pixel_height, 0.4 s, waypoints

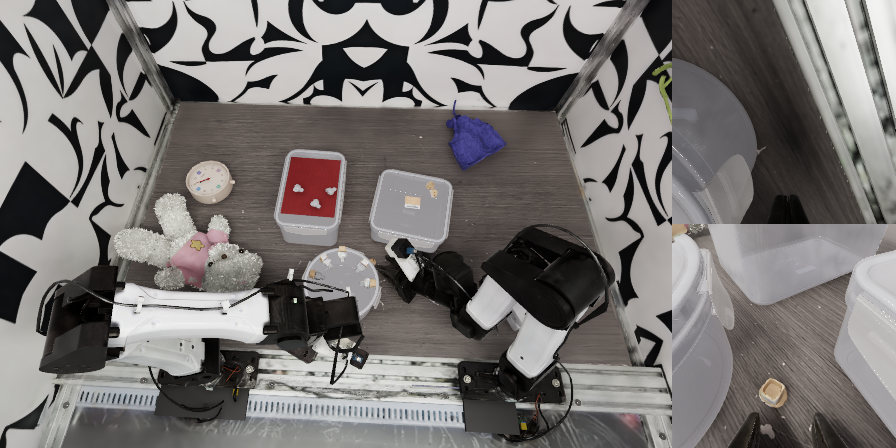R 105 820 333, -70 43 56, 63 0 78, 28. L -52 774 172, 8 98 17, -48 19 -86, 0. Camera 843, -1 88 47, 100 1 0

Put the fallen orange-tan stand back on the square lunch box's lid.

R382266020499497499499 L315331070500500500500
